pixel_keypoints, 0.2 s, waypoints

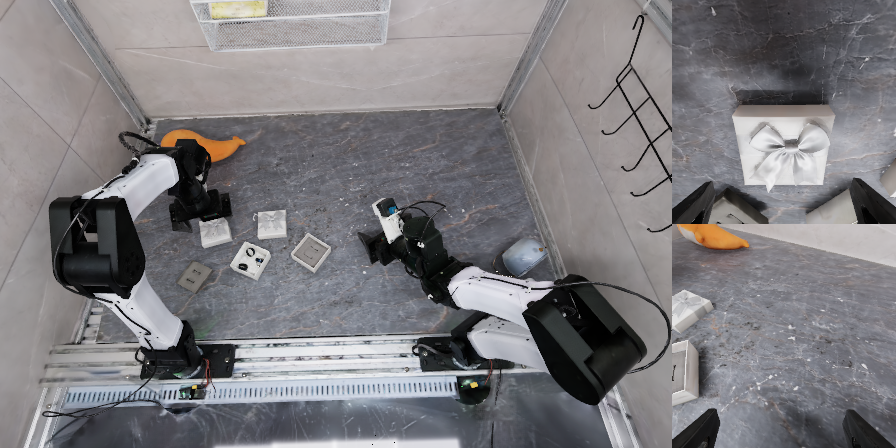R 95 9 842, -50 -42 76, 82 -50 27, 83. L -320 -1 891, 2 50 87, 96 -26 13, 94. Camera 829, -2 -49 -87

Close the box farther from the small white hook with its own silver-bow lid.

R572540497520522494557487497 L357459500398490501351509499
